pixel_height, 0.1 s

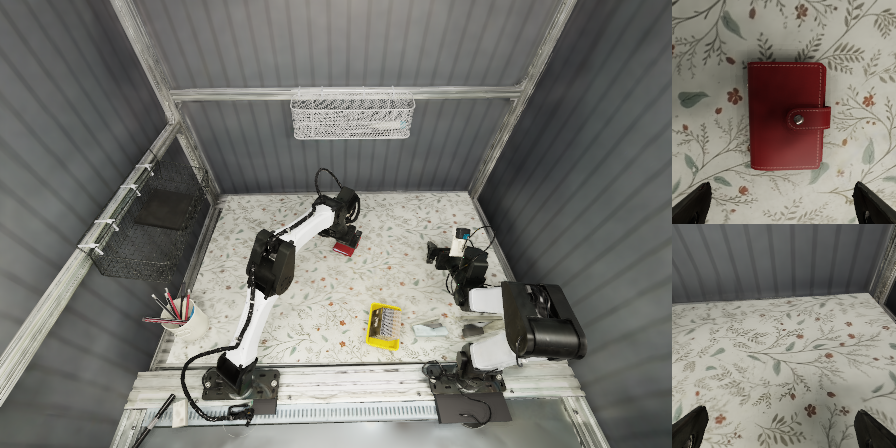R 356 756 533, -2 32 95, 100 9 0, 95. L 12 796 593, 13 95 27, 90 0 -43, 96. Camera 876, -1 77 64, 100 1 0

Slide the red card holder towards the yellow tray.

R444246120 L342242073496501501500
